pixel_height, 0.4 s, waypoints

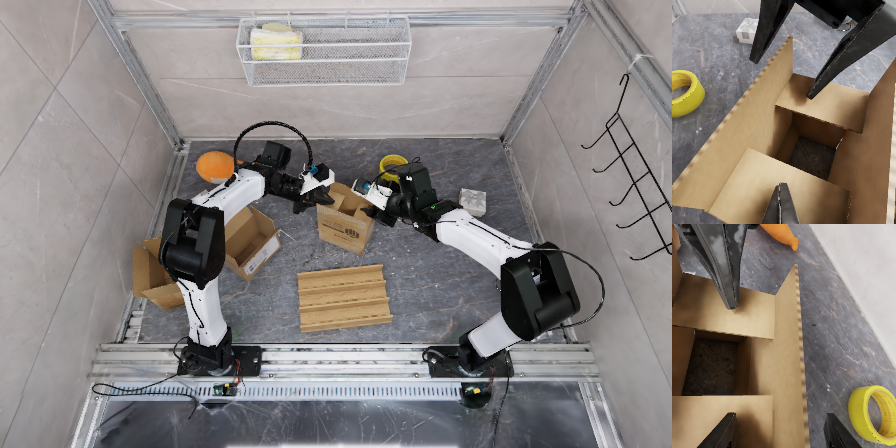R 82 760 524, -58 60 55, 40 -38 83, 56. L -25 772 531, 87 50 -1, -1 1 -100, 0. Camera 922, -1 86 51, 100 1 0

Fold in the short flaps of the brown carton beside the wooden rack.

R370202159499500499499 L329204144497501501500
